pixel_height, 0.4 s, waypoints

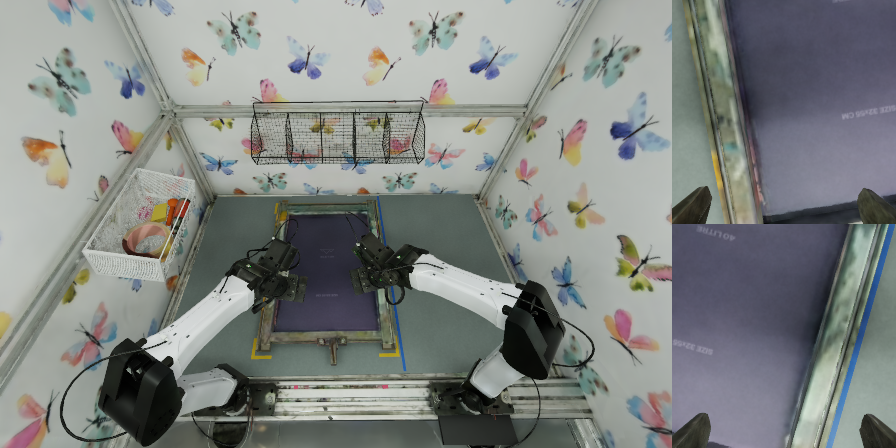R 104 735 394, -11 91 40, 96 0 28, 94. L -144 733 366, 6 92 40, 99 0 -15, 92. Camera 870, 0 78 63, 100 0 0

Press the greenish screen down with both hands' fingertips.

done
